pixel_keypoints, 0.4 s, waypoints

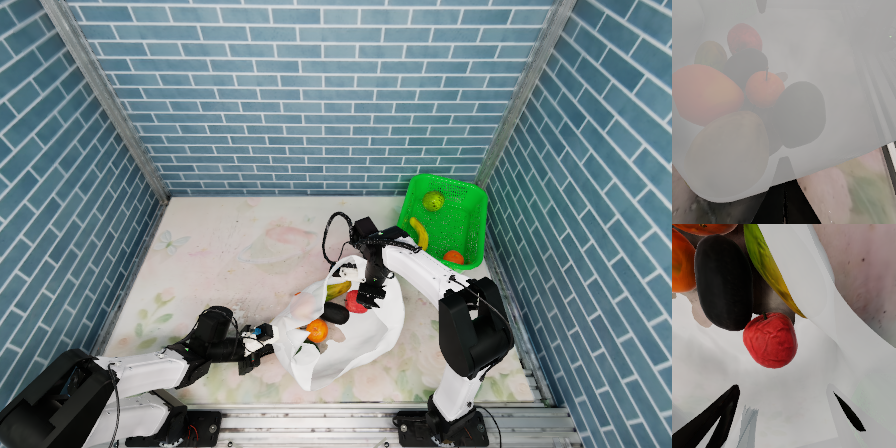R 94 179 875, -4 57 82, 23 -80 56, 87. L -154 321 832, 81 20 55, 23 76 -61, 0. Camera 880, 1 -64 -77

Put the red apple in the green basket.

R534575473523633477529573481 L393690502439696505438684505
